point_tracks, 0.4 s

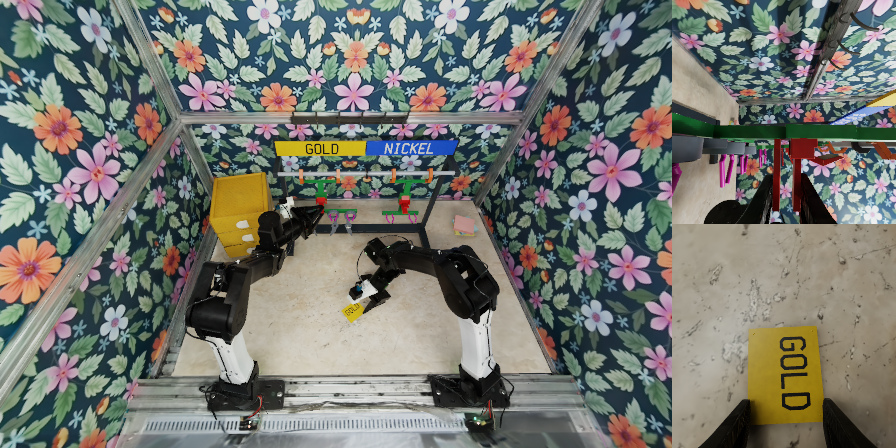R 83 266 908, -51 78 37, -57 -63 53, 51. L -49 -43 867, 76 -52 39, 0 -59 -81, 16. Camera 886, 0 -63 -77
0: (381.6, 278.8, 0.864)
1: (367.8, 312.9, 0.889)
2: (354.6, 296.1, 0.927)
10: (289.2, 230.8, 0.821)
11: (320.1, 206.8, 0.853)
12: (320.6, 214.0, 0.882)

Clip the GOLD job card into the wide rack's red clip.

0: (389.3, 265.7, 0.774)
1: (368.4, 296.0, 0.827)
2: (356.9, 277.4, 0.851)
10: (289.1, 230.7, 0.821)
11: (320.1, 208.3, 0.859)
12: (320.4, 212.7, 0.876)
